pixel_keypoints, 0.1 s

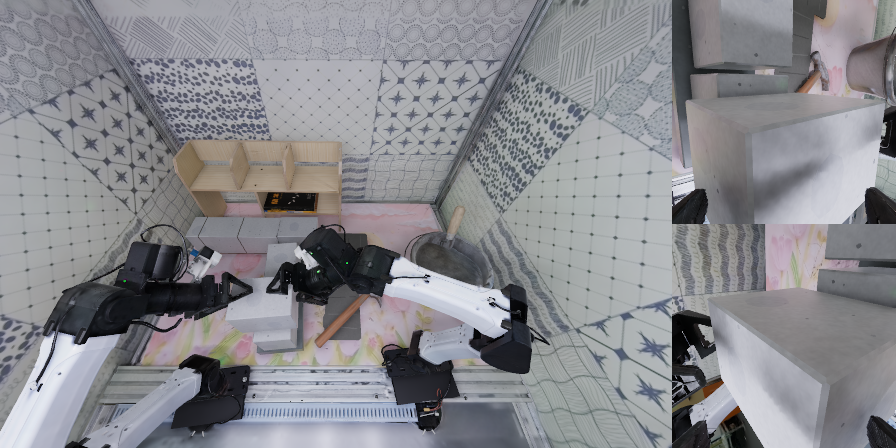R -121 168 531, -80 44 41, 59 45 67, 87. L -241 174 526, 60 24 76, 76 -45 -46, 88. Camera 804, 0 -63 -78

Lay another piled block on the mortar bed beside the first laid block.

R489580514434595520469612519 L345608514413597518391615509
